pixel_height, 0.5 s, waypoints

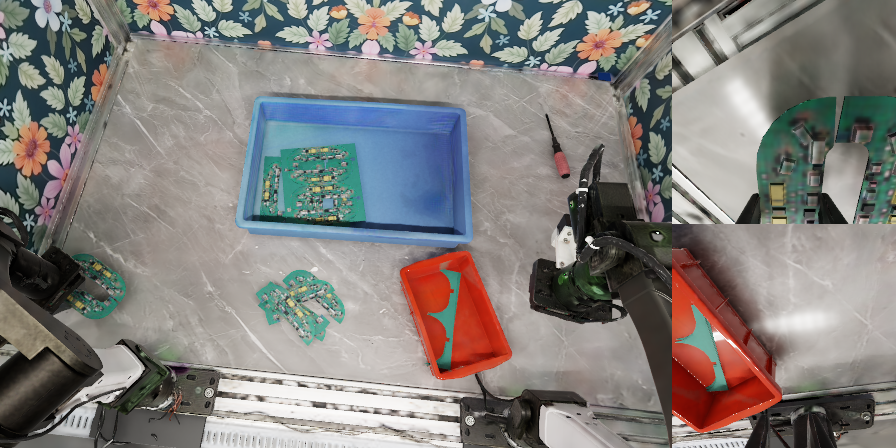R 326 670 149, -1 100 -1, 96 0 -26, 18. L -440 770 185, 1 100 -1, 56 1 83, 32. Camera 824, 2 92 38, 100 -2 0

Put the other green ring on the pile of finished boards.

R544305154500500500501 L188304061475508522490
